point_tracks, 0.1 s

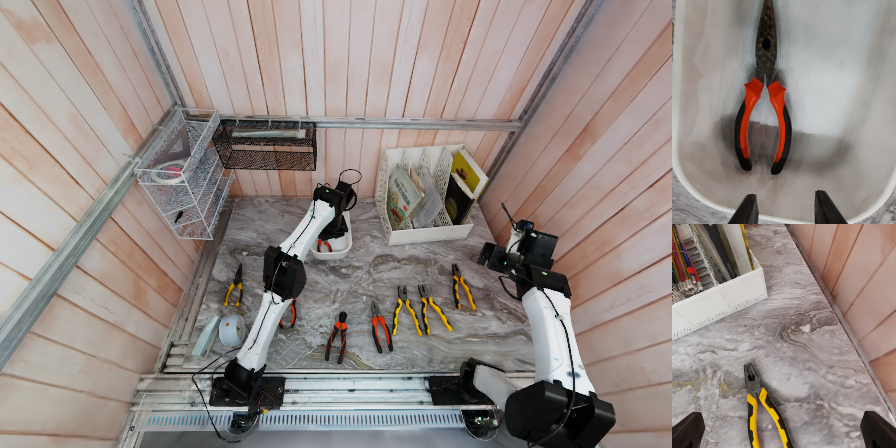R 479 94 792, 26 -10 96, 93 30 -22, 89. L -21 48 976, -6 47 88, 96 -22 18, 31. Camera 892, 1 -63 -78
0: (516.6, 266.6, 0.676)
1: (481.3, 250.4, 0.804)
2: (521.3, 262.5, 0.780)
10: (331.7, 221.0, 0.871)
11: (337.0, 235.7, 0.981)
12: (323.4, 238.9, 0.971)

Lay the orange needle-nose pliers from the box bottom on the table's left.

0: (516.6, 266.5, 0.676)
1: (481.2, 250.4, 0.804)
2: (521.3, 262.5, 0.780)
10: (331.3, 222.2, 0.880)
11: (336.6, 236.4, 0.990)
12: (322.8, 239.9, 0.980)
